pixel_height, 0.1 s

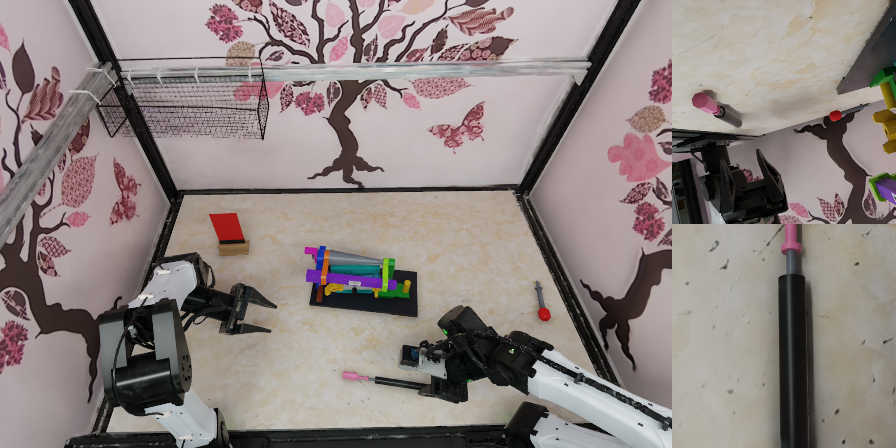R 184 817 253, -49 87 7, 14 0 99, 52. L -155 768 368, 85 53 -1, 17 -26 95, 46. Camera 894, 0 77 64, 100 0 0

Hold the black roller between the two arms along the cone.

R421377070501501501501 L269316139499498495501
